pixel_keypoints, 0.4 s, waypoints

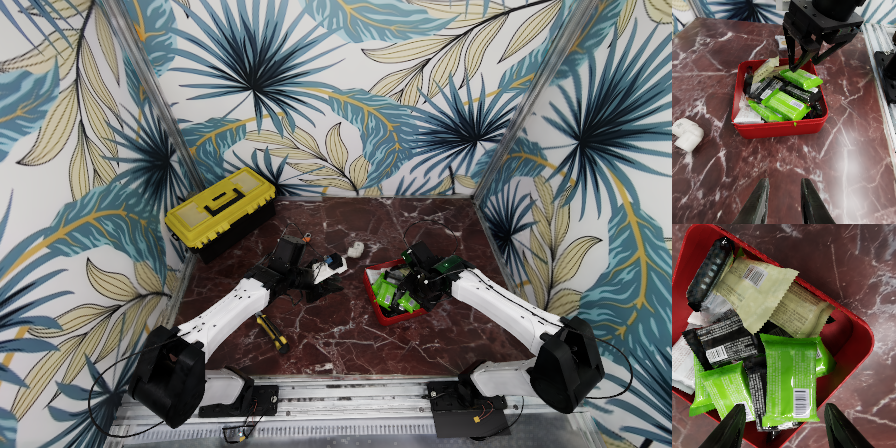R 232 208 846, -4 40 91, 74 63 -25, 55. L 5 167 789, 82 24 53, 18 76 -62, 22. Camera 895, 2 -62 -78

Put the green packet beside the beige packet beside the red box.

R593599518567591516589621521 L464581500503602497500578503
